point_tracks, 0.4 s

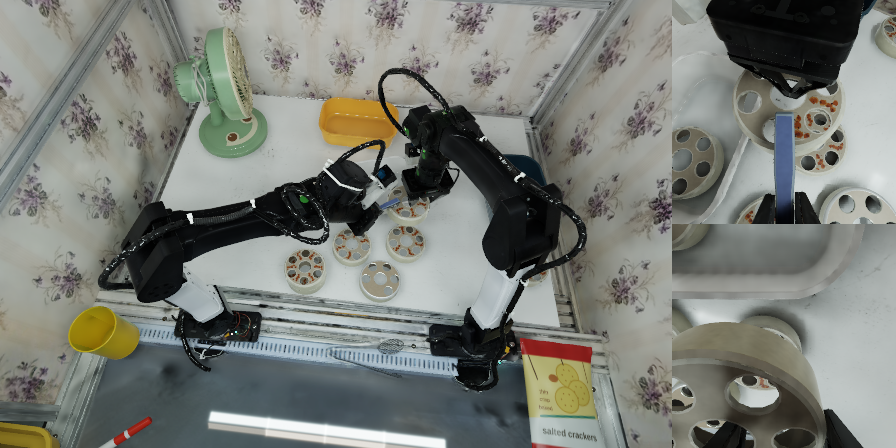R 205 -58 885, 1 51 86, 98 -19 10, 43. L 92 -33 828, 66 -1 76, 50 76 -42, 10. Camera 894, 0 -49 -87
0: (430.9, 167.9, 0.782)
1: (408.2, 202.3, 0.882)
2: (432.8, 197.5, 0.888)
10: (342.7, 208.5, 0.738)
11: (380.3, 214.5, 0.822)
12: (373.1, 204.7, 0.835)

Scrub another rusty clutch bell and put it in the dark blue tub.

0: (432.3, 169.2, 0.780)
1: (417.2, 200.7, 0.884)
2: (425.3, 199.9, 0.885)
10: (345.5, 213.3, 0.756)
11: (379.0, 219.7, 0.845)
12: (374.4, 213.3, 0.854)
